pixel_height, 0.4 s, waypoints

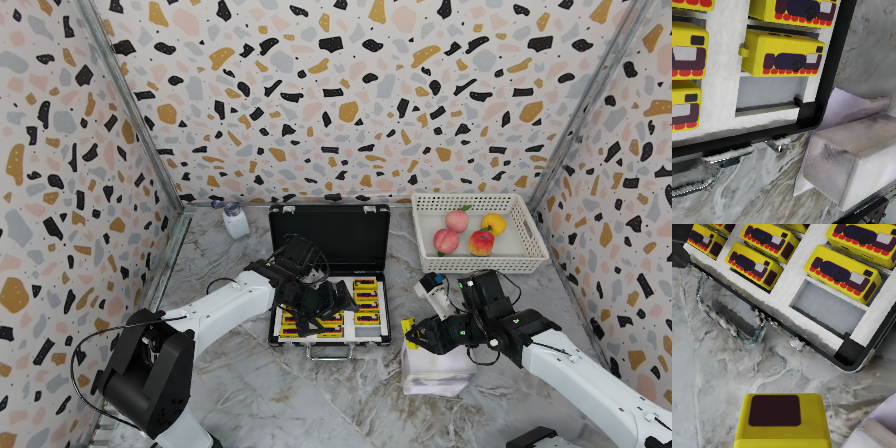R 165 731 354, -66 71 26, 71 47 52, 24. L 5 753 403, 61 79 6, 77 -61 21, 94. Camera 873, 0 74 67, 100 0 0

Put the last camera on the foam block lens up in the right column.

R378315193540468551491 L333311191492493428501
